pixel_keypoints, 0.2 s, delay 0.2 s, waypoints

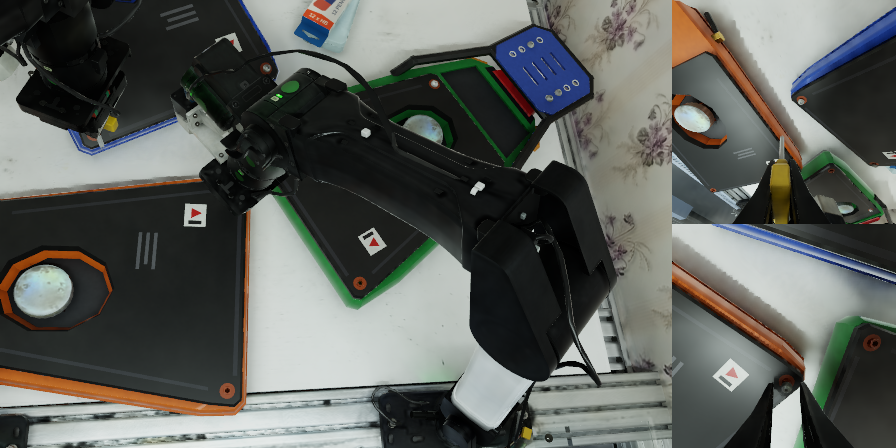R -124 -49 714, -36 18 92, 66 -64 39, 28. L -264 -111 619, -19 36 91, 30 -86 41, 12. Camera 735, 19 -36 -92

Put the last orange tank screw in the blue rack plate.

R424401500395451506410432494 L232242501264338496255360504
